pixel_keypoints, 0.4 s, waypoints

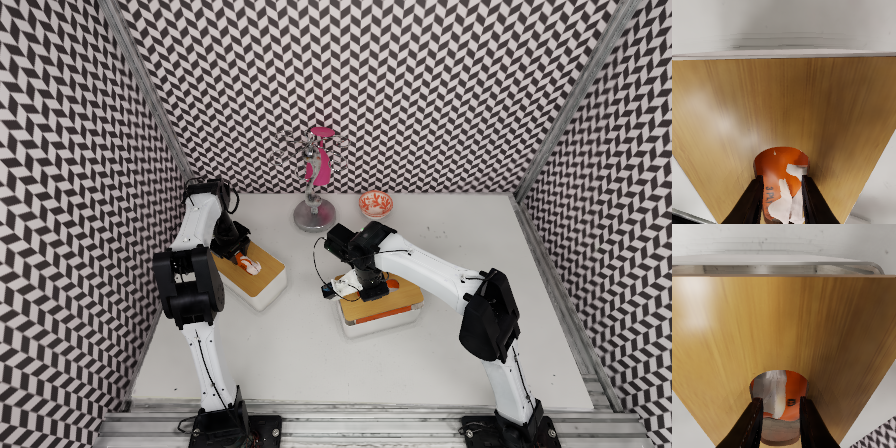R 89 165 860, 14 50 86, -27 -81 52, 28. L -272 92 946, 10 64 76, 62 -64 46, 28. Camera 890, -1 -63 -77

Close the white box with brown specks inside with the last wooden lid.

R532572508540615503533584509 L387510503410540505394561500
